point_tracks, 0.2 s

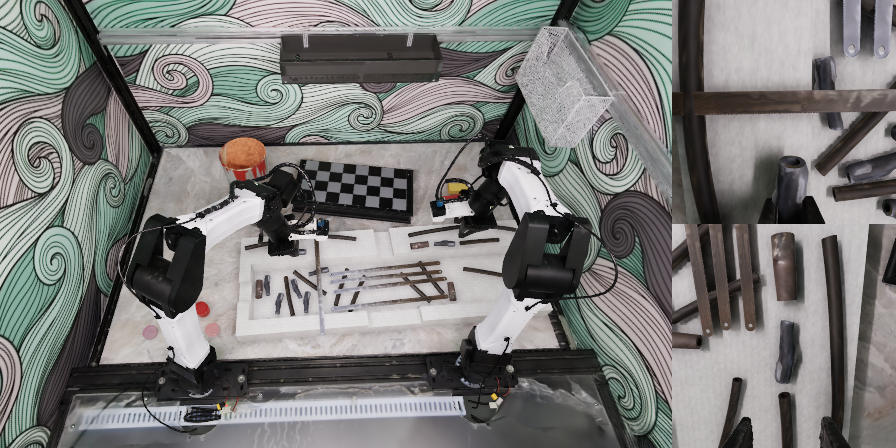R 311 9 937, -21 55 81, -9 -84 54, 36. L -107 68 957, 26 52 81, 7 83 -55, 12. Camera 918, 1 -55 -83
0: (486.1, 198.8, 0.839)
1: (463.6, 237.2, 0.922)
2: (457.6, 218.4, 0.952)
10: (275.6, 226.4, 0.860)
11: (294.0, 256.1, 0.949)
12: (294.0, 245.3, 0.966)

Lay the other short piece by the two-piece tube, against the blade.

0: (486.1, 198.8, 0.839)
1: (463.7, 237.3, 0.921)
2: (457.7, 218.4, 0.952)
10: (280.5, 225.7, 0.864)
11: (297.7, 252.5, 0.958)
12: (297.4, 245.7, 0.968)
